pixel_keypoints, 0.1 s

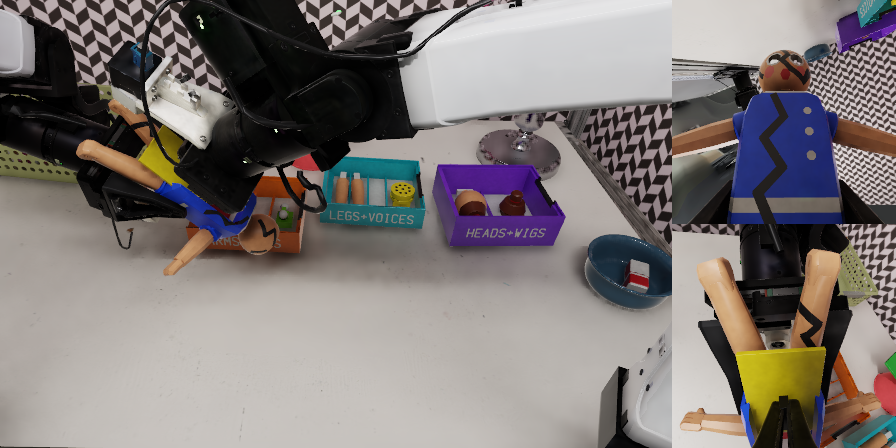R -142 -56 480, -65 13 75, 36 -81 46, 5. L -160 -42 514, 94 35 5, 28 -82 50, 60. Camera 480, 3 -76 -65

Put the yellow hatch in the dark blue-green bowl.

R420381504352440503361416497 L246386503360428486344470528
